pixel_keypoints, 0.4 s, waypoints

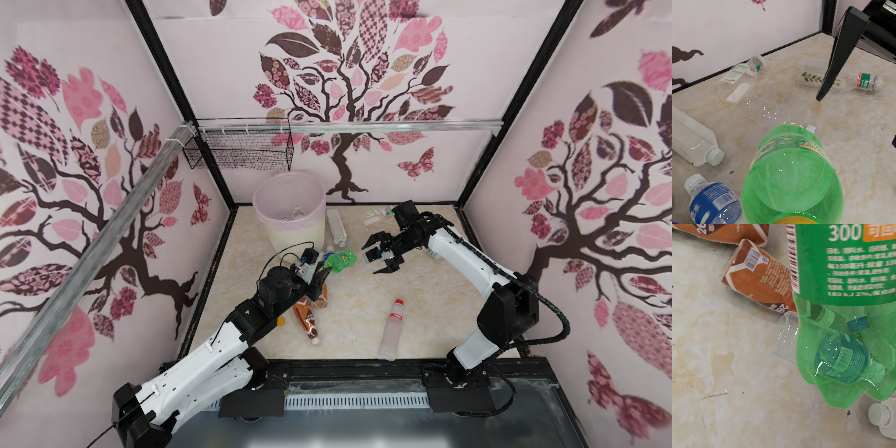R 115 115 790, -68 47 57, -40 -88 26, 80. L -34 128 711, 64 -38 67, 75 50 -43, 22. Camera 897, -1 -64 -77

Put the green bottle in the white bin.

R569537504546585497531539508 L447574422483543445473535437
